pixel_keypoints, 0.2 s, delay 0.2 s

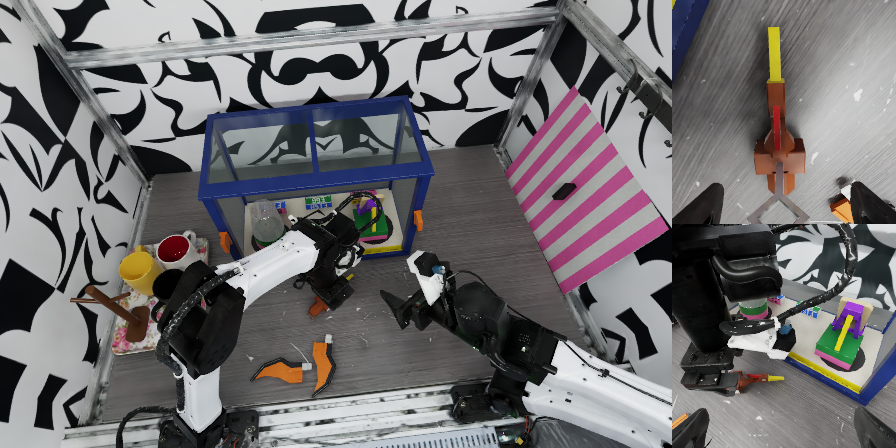R 131 111 733, -61 -39 69, 75 -57 34, 95. L -22 161 879, 7 53 84, 68 59 -43, 79. Camera 889, -3 -56 -83

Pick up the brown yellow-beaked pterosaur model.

R618637502546615500588559504 L484571508503627505472583507
